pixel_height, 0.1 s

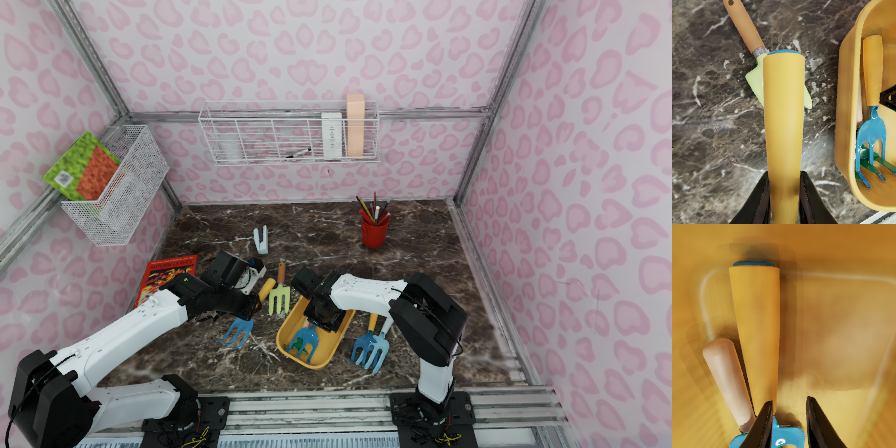R -53 840 365, -14 98 12, 89 18 -43, 26. L -233 750 374, 28 90 32, 90 -13 -43, 18. Camera 873, -1 75 66, 100 2 0

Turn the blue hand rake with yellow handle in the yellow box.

R318322023499497508499 L255305123500500500482
